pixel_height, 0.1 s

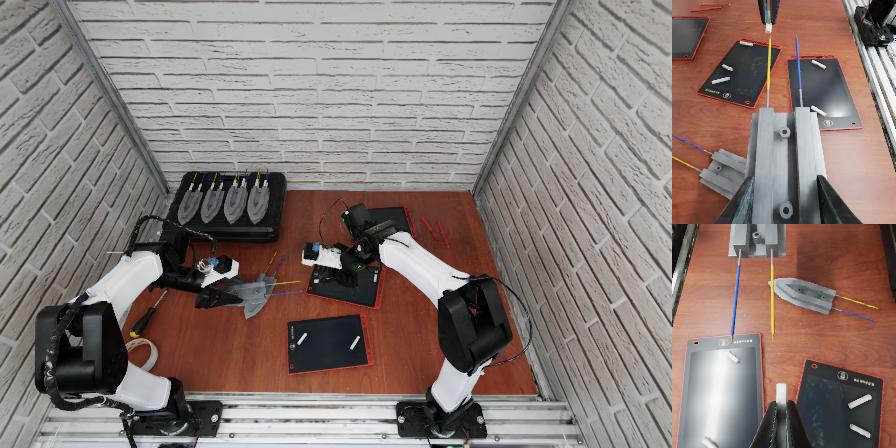R -26 747 425, -65 76 -2, -2 1 100, 5. L -239 755 391, 82 57 4, 7 -2 -100, 42. Camera 910, 1 78 63, 100 -1 0

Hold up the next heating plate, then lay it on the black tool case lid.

R318278178499495507495 L238292155500500500458
